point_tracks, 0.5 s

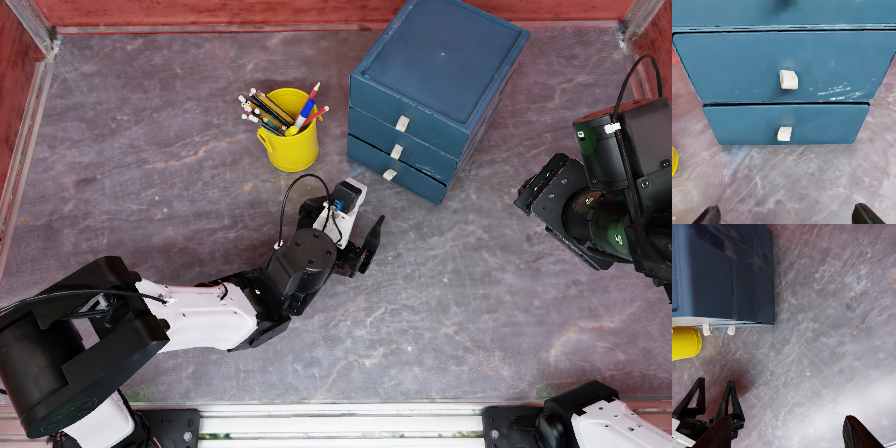R 241 -20 599, -4 -13 99, 78 61 11, 60. L 31 -19 794, 50 -61 61, 85 50 -20, 69. Camera 822, -1 -39 -92
0: (607.6, 218.8, 0.480)
1: (523.5, 184.3, 0.595)
2: (576.0, 227.8, 0.603)
10: (314.6, 263.6, 0.721)
11: (382.7, 225.8, 0.785)
12: (331.8, 196.6, 0.803)

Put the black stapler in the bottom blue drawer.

done
